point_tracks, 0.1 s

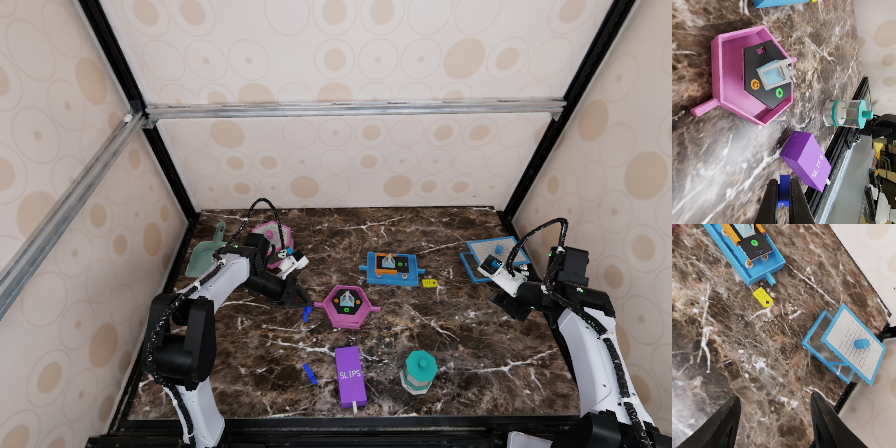R 388 157 812, -22 7 97, 63 -75 19, 51. L -78 202 877, 78 47 42, 55 -20 -81, 6. Camera 907, -1 -67 -74
0: (538.0, 296.6, 0.695)
1: (490.0, 301.5, 0.805)
2: (506.1, 278.0, 0.819)
10: (265.8, 283.6, 0.828)
11: (308.3, 302.1, 0.867)
12: (303.4, 302.2, 0.888)

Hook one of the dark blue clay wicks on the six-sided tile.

0: (537.9, 296.7, 0.695)
1: (489.9, 301.6, 0.805)
2: (506.1, 278.0, 0.819)
10: (271.0, 275.7, 0.843)
11: (314.6, 291.6, 0.876)
12: (312.2, 290.0, 0.895)
